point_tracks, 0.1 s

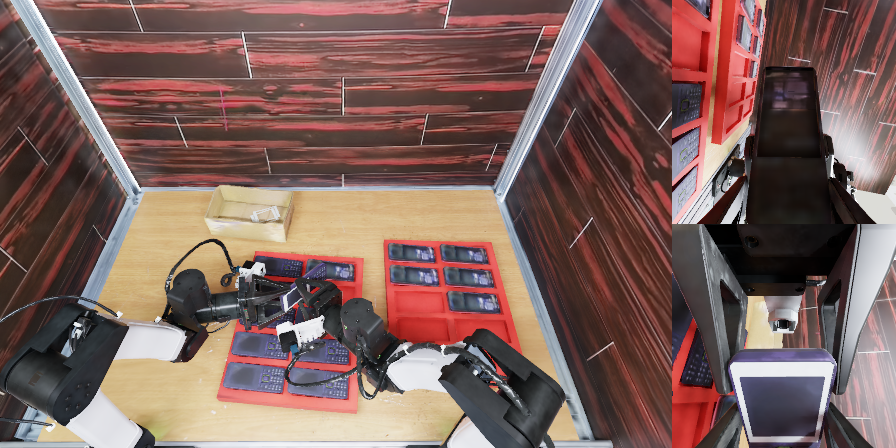R -71 145 810, -71 -44 56, -1 -78 -62, 53. L -107 155 798, 99 -10 13, 0 -78 -63, 53. Camera 879, -1 -63 -77
0: (343.3, 326.0, 0.743)
1: (303.5, 304.1, 0.833)
2: (301.4, 280.8, 0.787)
10: (225.6, 306.3, 0.782)
11: (283.1, 286.8, 0.775)
12: (286.0, 309.9, 0.821)

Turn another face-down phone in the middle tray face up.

0: (343.3, 326.0, 0.743)
1: (303.0, 298.0, 0.820)
2: (302.0, 287.4, 0.800)
10: (225.6, 306.3, 0.782)
11: (283.8, 292.4, 0.786)
12: (285.4, 304.7, 0.810)
